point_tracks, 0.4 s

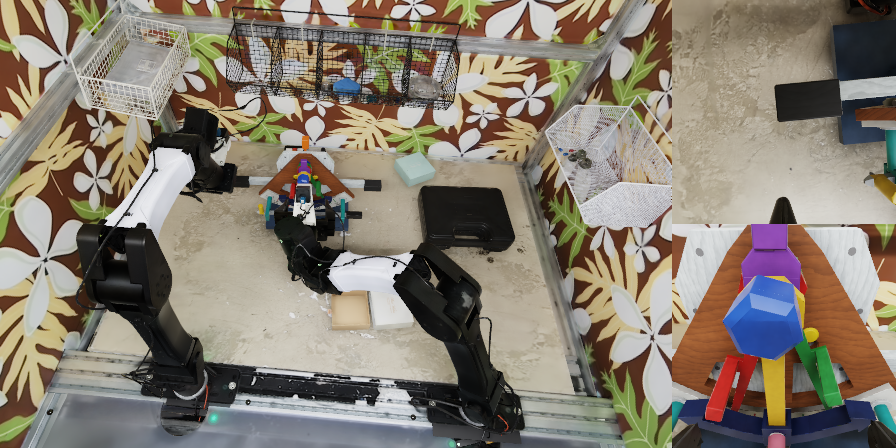R -71 -46 897, -1 -70 71, 100 1 2, 91. L -272 -90 901, 2 18 98, 99 12 -4, 0. Camera 876, 3 -57 -82
0: (303.8, 241.9, 0.812)
1: (283.3, 204.6, 0.896)
2: (329.7, 205.3, 0.898)
10: (205.1, 170.8, 0.783)
11: (227.3, 187.2, 0.901)
12: (219.2, 186.2, 0.902)

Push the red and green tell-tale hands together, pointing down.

0: (302.1, 234.1, 0.821)
1: (281.2, 197.7, 0.904)
2: (327.7, 198.1, 0.907)
10: (205.2, 171.2, 0.784)
11: (227.3, 187.6, 0.901)
12: (219.2, 186.7, 0.902)
